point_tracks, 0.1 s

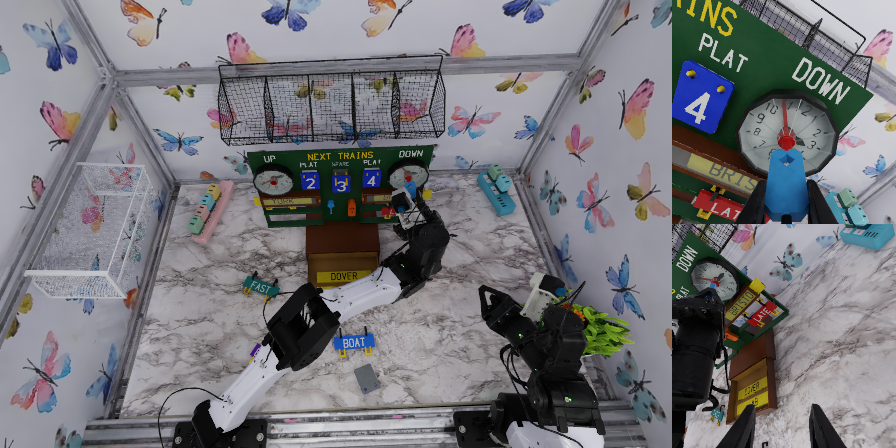R 318 146 779, -21 -51 83, 75 46 48, 39. L 181 -63 890, -6 -83 56, 85 -33 -41, 26. Camera 945, -2 -57 -82
0: (526.9, 338.9, 0.679)
1: (482.0, 289.0, 0.765)
2: (497.8, 299.7, 0.793)
10: (421.8, 240.9, 0.824)
11: (421.6, 194.0, 0.881)
12: (403.6, 201.0, 0.900)

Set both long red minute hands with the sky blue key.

0: (527.0, 338.8, 0.679)
1: (481.8, 288.9, 0.765)
2: (498.0, 299.8, 0.793)
10: (420.5, 241.4, 0.825)
11: (419.2, 196.3, 0.887)
12: (404.9, 199.3, 0.895)
